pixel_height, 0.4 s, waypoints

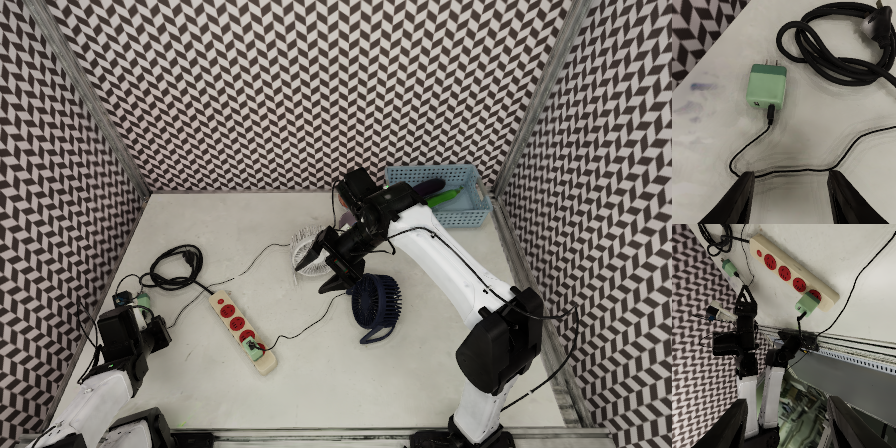R -52 607 369, -71 67 -20, 68 60 -42, 60. L -454 824 361, -29 69 66, 90 -2 43, 55. Camera 875, -1 77 64, 100 1 0

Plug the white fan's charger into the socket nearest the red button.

R312277268 L139313068527511512501
